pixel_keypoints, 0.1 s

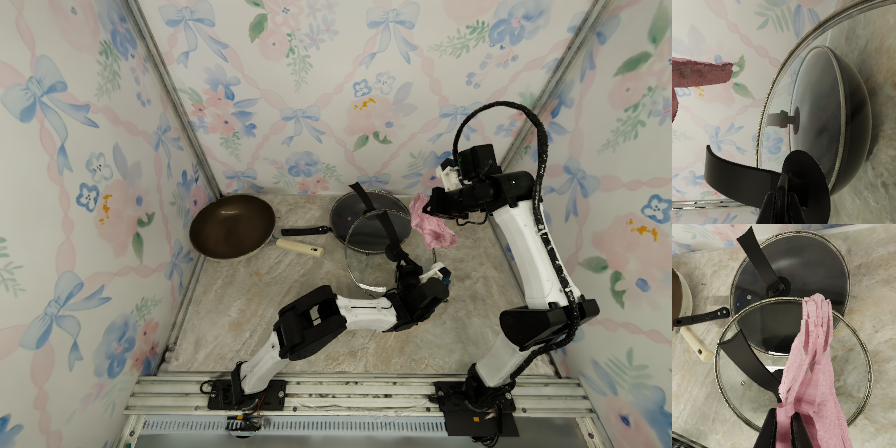R 248 -39 747, -36 13 93, 93 15 34, 8. L 199 100 833, -5 -69 72, 8 72 69, 6. Camera 882, 1 -63 -77

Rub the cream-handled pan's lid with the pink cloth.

R634458530593471519598473518 L576601500565553496566546504
